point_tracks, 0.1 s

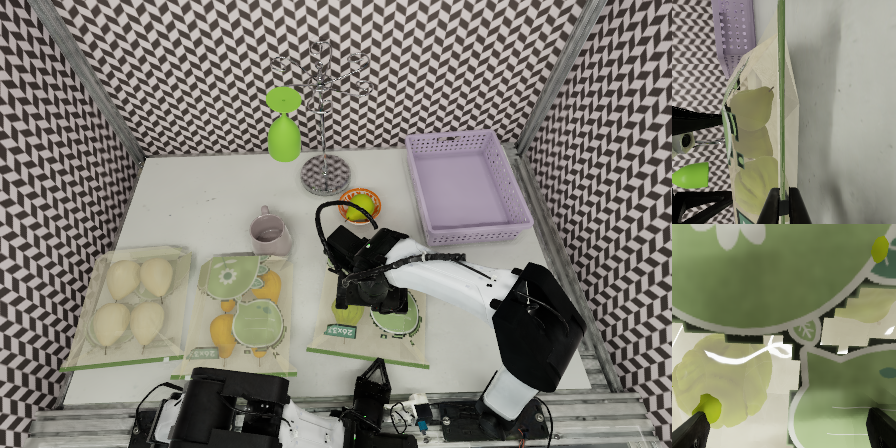R 73 171 819, 3 50 87, 100 7 -7, 94. L 89 291 792, 29 -60 75, -2 78 63, 7. Camera 861, -2 -55 -83
0: (373.7, 283.9, 0.715)
1: (343.7, 302.1, 0.823)
2: (397.3, 306.6, 0.815)
10: (365.7, 422.6, 0.702)
11: (378.6, 368.8, 0.800)
12: (379.7, 361.7, 0.783)

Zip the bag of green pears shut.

0: (376.0, 292.2, 0.729)
1: (349.4, 313.7, 0.834)
2: (402.6, 317.4, 0.820)
10: (392.3, 424.8, 0.697)
11: (406.3, 371.7, 0.792)
12: (407.6, 366.2, 0.780)
